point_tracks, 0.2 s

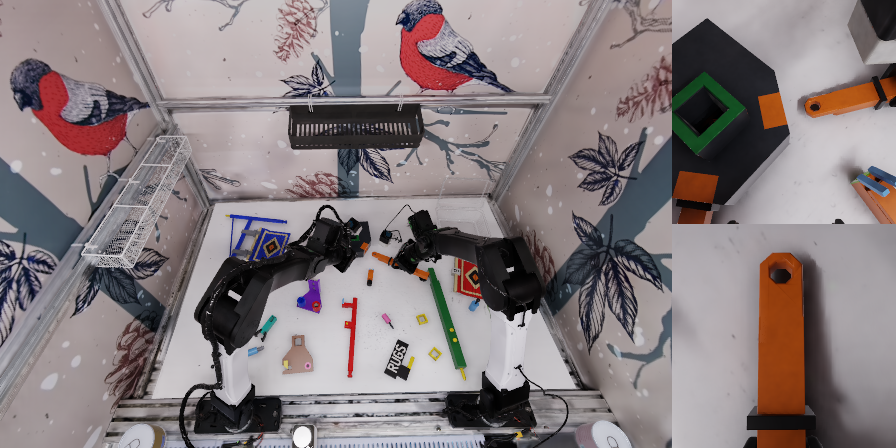R 201 132 1013, -38 39 84, 52 -66 54, 18. L 43 88 943, 52 3 85, 72 53 -45, 35. Camera 876, -1 -65 -76
0: (418.0, 252.3, 0.912)
1: (393.9, 267.7, 1.003)
2: (398.6, 259.4, 1.023)
10: (328.9, 254.7, 0.841)
11: (356.3, 257.5, 0.931)
12: (343.2, 247.3, 0.956)

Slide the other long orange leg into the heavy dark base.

0: (414.7, 250.4, 0.913)
1: (390.7, 263.1, 1.007)
2: (393.2, 258.8, 1.018)
10: (329.1, 254.5, 0.841)
11: (356.6, 257.5, 0.931)
12: (343.3, 247.1, 0.957)
